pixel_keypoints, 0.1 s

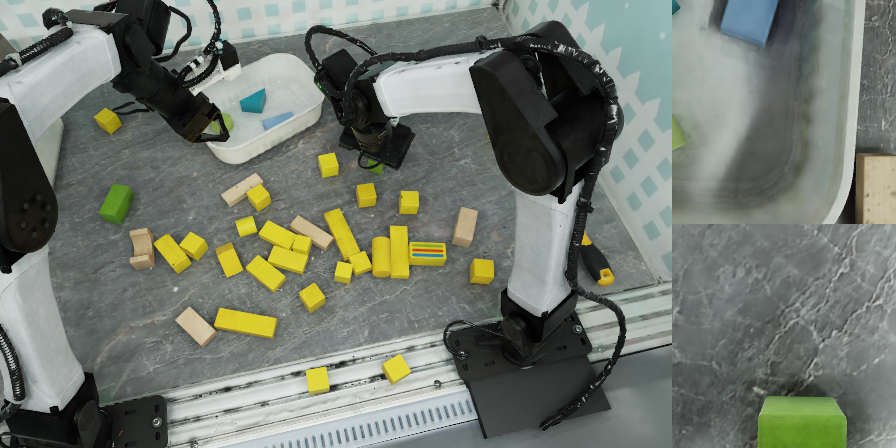R 77 -135 835, 17 9 98, 89 41 -19, 67. L -202 -160 767, 39 25 89, 64 63 -45, 46. Camera 701, 0 -48 -88

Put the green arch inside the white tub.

R538366511524383509565408508 L277331453347393472317364465
